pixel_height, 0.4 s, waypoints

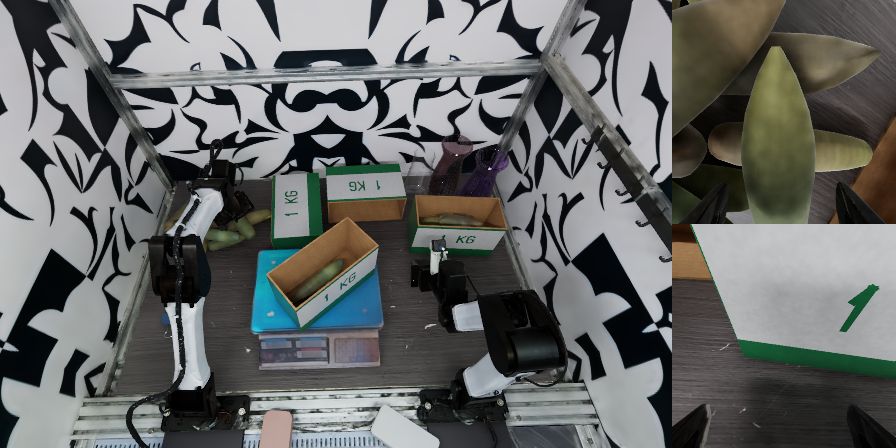R 263 907 489, -4 52 85, 100 -6 8, 91. L -317 880 644, -5 94 35, 80 -17 57, 70. Camera 959, -1 82 57, 100 1 0

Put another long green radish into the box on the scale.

R430264052 L238219060498499500501
